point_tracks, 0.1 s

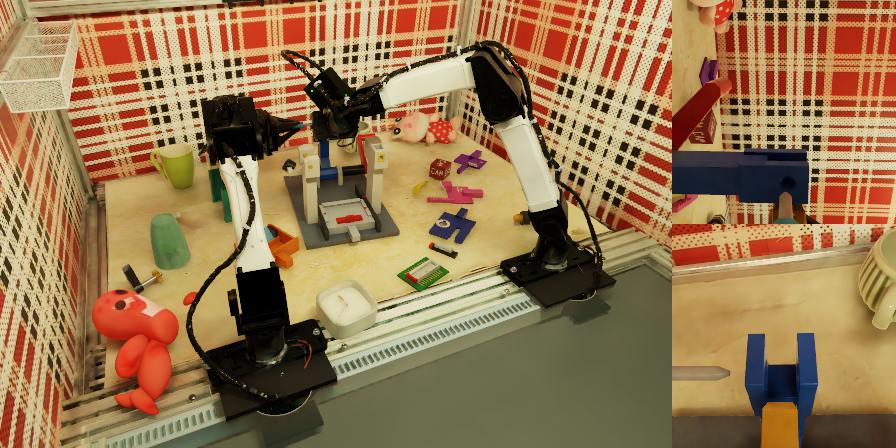R -19 -234 1134, -21 -6 98, 97 -14 20, 49. L -105 -247 1161, 88 -27 39, 1 -81 -58, 13. Camera 640, 0 -82 -58
0: (338.7, 121.4, 1.017)
1: (314.3, 130.3, 1.127)
2: (341.7, 127.5, 1.141)
10: (249.0, 135.4, 1.114)
11: (294.1, 120.0, 1.151)
12: (294.6, 132.4, 1.171)

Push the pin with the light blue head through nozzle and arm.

0: (338.2, 120.5, 1.019)
1: (322.4, 129.0, 1.133)
2: (332.9, 127.8, 1.139)
10: (249.0, 135.4, 1.114)
11: (294.2, 122.5, 1.155)
12: (294.5, 129.9, 1.167)
